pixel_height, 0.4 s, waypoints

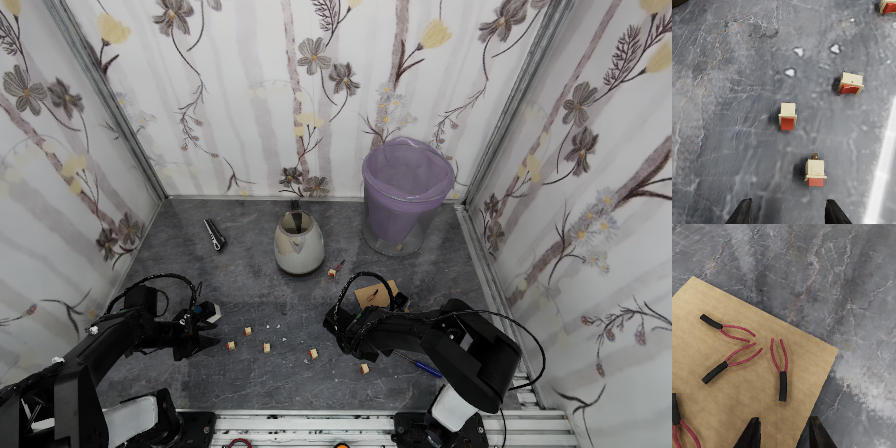R 164 816 351, 52 67 53, 73 -1 -69, 27. L -295 796 313, 64 71 29, 40 1 -92, 37. Camera 864, 2 76 65, 100 -2 0

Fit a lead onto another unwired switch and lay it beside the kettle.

R391325047500501500499 L214344055500506490501
